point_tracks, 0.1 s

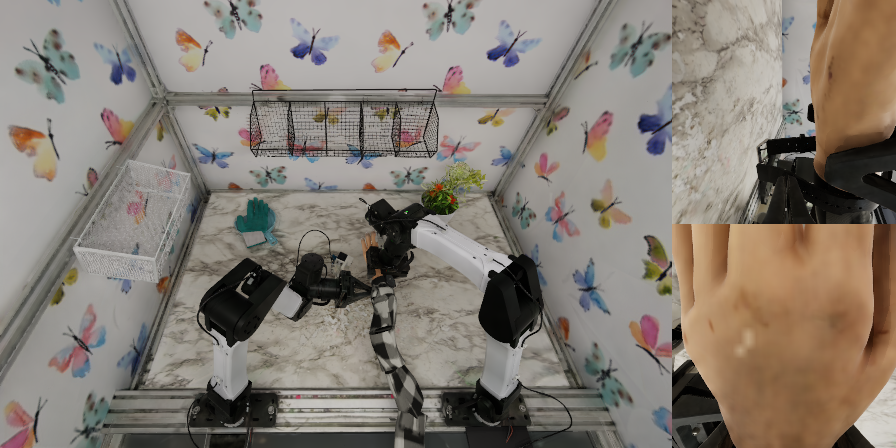R 121 140 850, -18 62 76, 98 10 15, 59. L 89 185 849, 98 9 17, 19 -63 -76, 0. Camera 881, 1 -63 -78
0: (394.0, 250.6, 0.758)
1: (366.1, 273.7, 0.844)
2: (393.7, 275.8, 0.855)
10: (325.1, 288.5, 0.829)
11: (369.1, 289.4, 0.841)
12: (367.2, 292.8, 0.857)

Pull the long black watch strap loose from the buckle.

0: (393.3, 251.3, 0.760)
1: (372.7, 274.8, 0.849)
2: (386.9, 275.8, 0.855)
10: (312.8, 288.7, 0.830)
11: (358.7, 288.1, 0.832)
12: (352.3, 298.1, 0.876)
